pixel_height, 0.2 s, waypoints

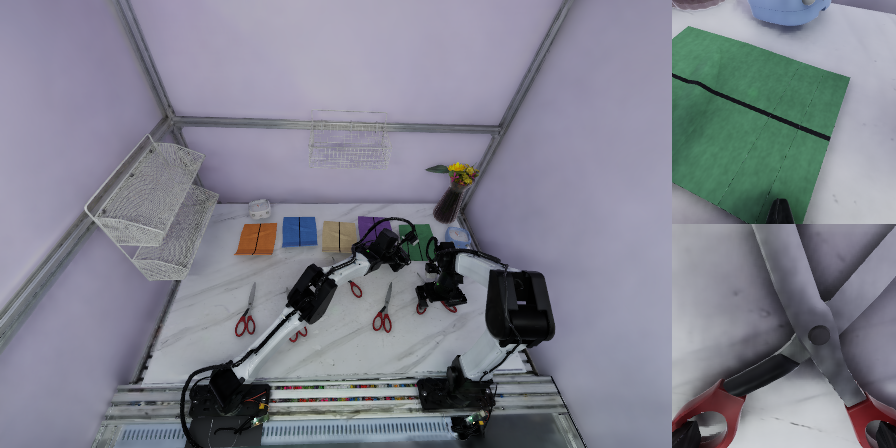R 367 850 411, 1 100 -7, 99 0 10, 94. L 304 851 606, 78 52 36, 42 0 -91, 0. Camera 867, 3 74 67, 100 -4 0

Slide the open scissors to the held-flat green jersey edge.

R433298015505500499501 L406257013499500500500
